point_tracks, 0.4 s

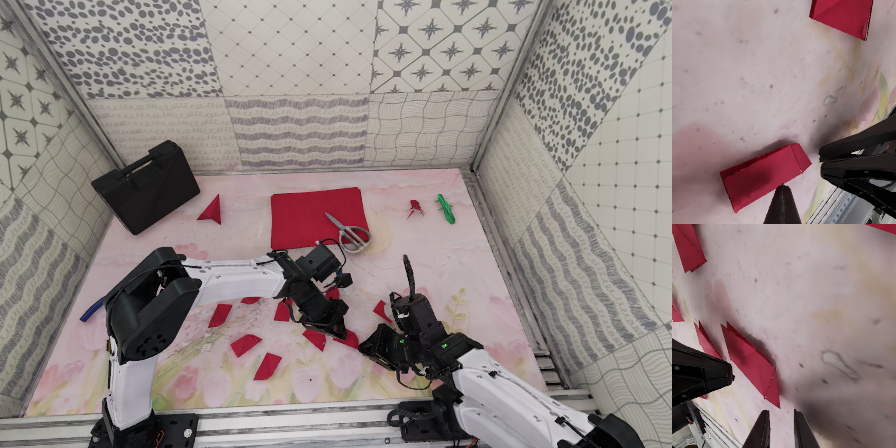R 67 283 761, -64 29 71, 70 60 39, 16. L 14 253 776, 55 72 41, 69 -12 -71, 0. Camera 794, 0 -62 -79
0: (408.1, 348.5, 0.676)
1: (360.3, 346.1, 0.754)
2: (370.9, 353.4, 0.768)
10: (311.6, 301.4, 0.727)
11: (345.2, 334.8, 0.769)
12: (339.1, 333.9, 0.783)

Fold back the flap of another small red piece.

0: (402.6, 347.0, 0.682)
1: (356.1, 344.1, 0.761)
2: (366.7, 351.7, 0.775)
10: (312.2, 300.9, 0.734)
11: (345.5, 334.0, 0.776)
12: (339.4, 333.0, 0.791)
